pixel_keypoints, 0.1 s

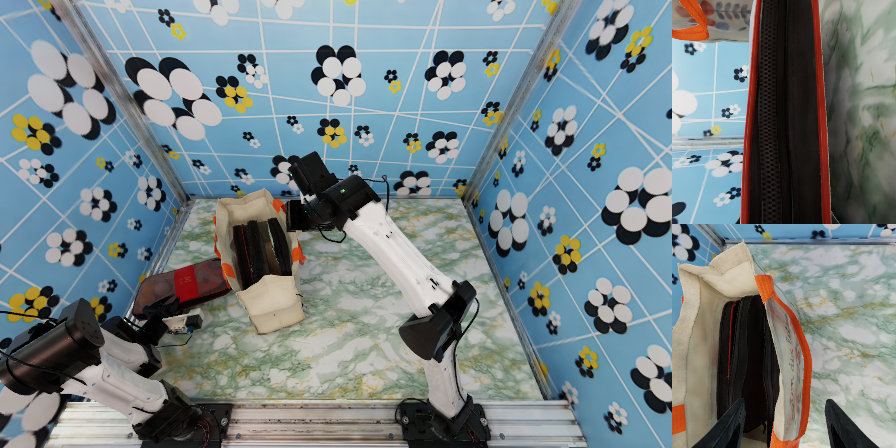R -87 -7 663, -43 15 89, 90 -1 43, 58. L -455 215 795, 21 -57 79, 9 82 57, 25. Camera 798, 0 -64 -77

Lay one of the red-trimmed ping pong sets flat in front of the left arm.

R477491531447503531475503524 L316663500348612491346605509
